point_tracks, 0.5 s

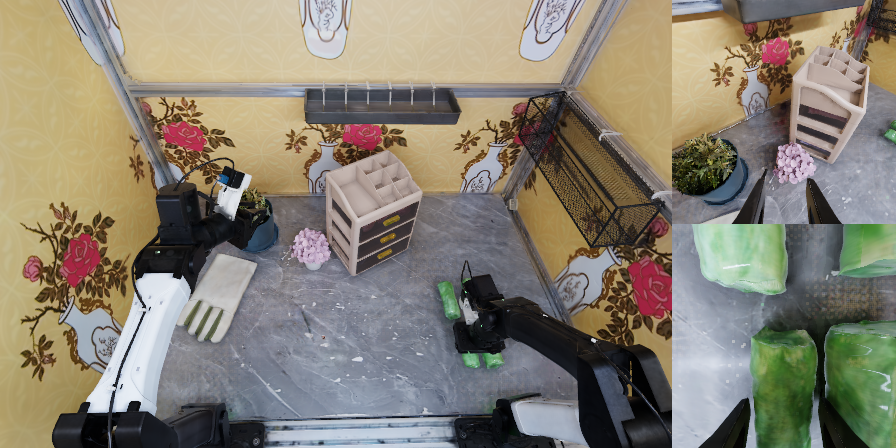R 330 301 880, 1 53 85, 100 -3 0, 48. L -167 -29 738, 52 -36 78, 83 43 -36, 30. Camera 885, 1 -65 -76
0: (484.9, 331.4, 0.779)
1: (454.7, 345.0, 0.880)
2: (482.0, 344.2, 0.880)
10: (210.6, 231.7, 0.645)
11: (265.2, 215.3, 0.729)
12: (247.4, 205.6, 0.747)

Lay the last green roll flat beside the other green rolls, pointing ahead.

0: (487.1, 328.6, 0.764)
1: (454.5, 342.0, 0.866)
2: (482.6, 341.2, 0.868)
10: (210.6, 231.8, 0.645)
11: (265.3, 215.4, 0.729)
12: (247.3, 205.5, 0.747)
